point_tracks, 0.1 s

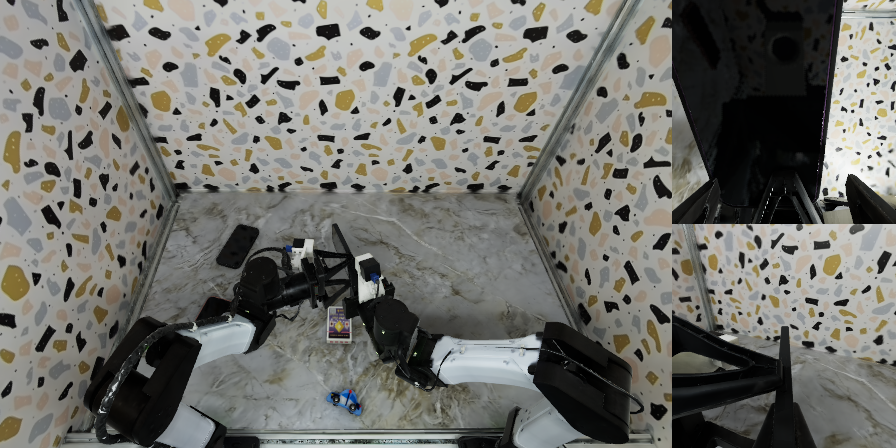R 37 96 789, -34 -69 63, 94 -26 22, 9. L 21 101 787, 93 -26 25, 1 -67 -75, 86. Camera 889, 1 -65 -76
0: (377.0, 317.9, 0.712)
1: (347.4, 271.3, 0.785)
2: (360.0, 267.4, 0.792)
10: (291.4, 289.6, 0.757)
11: (346.9, 257.0, 0.748)
12: (345.4, 285.7, 0.826)

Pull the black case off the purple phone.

0: (377.2, 317.3, 0.710)
1: (349.4, 269.6, 0.783)
2: (358.2, 267.0, 0.788)
10: (291.4, 289.6, 0.757)
11: (347.0, 257.1, 0.748)
12: (345.4, 285.7, 0.826)
